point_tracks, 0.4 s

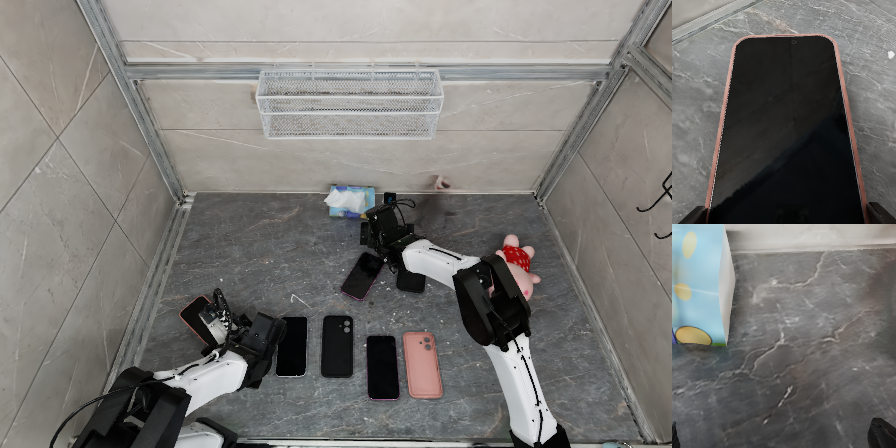R 143 14 1080, 9 -24 97, 100 6 -8, 91. L -268 263 892, -62 -6 79, 65 -60 47, 74. Camera 899, 0 -63 -77
0: (388.1, 241.1, 0.965)
1: (366.6, 227.8, 1.085)
2: (405.8, 230.1, 1.076)
10: (243.9, 352.2, 0.797)
11: (237.6, 321.4, 0.914)
12: (205.8, 351.0, 0.869)

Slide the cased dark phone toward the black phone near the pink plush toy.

10: (259.3, 329.0, 0.809)
11: (251.6, 299.6, 0.921)
12: (224.7, 319.9, 0.889)
